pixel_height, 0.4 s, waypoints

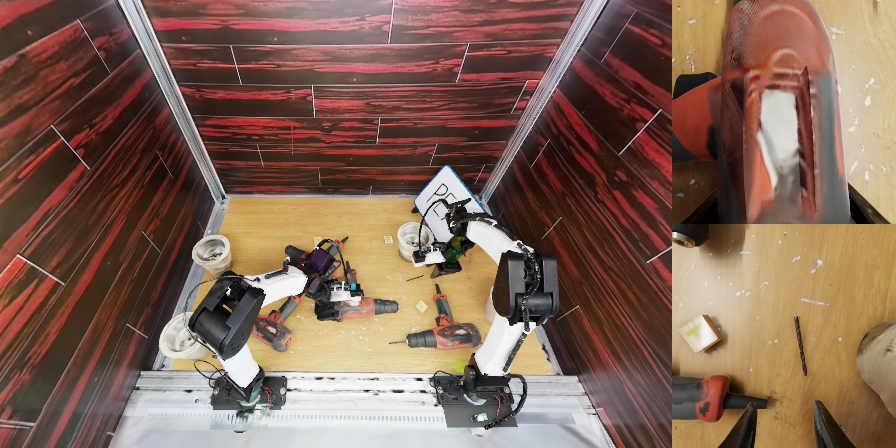R 307 817 468, -33 94 -5, -16 -1 99, 39. L 2 862 358, 50 86 -6, -2 -6 -100, 69. Camera 897, -1 78 63, 100 1 0

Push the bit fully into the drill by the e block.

R420279013503499481501 L339308035500501500459
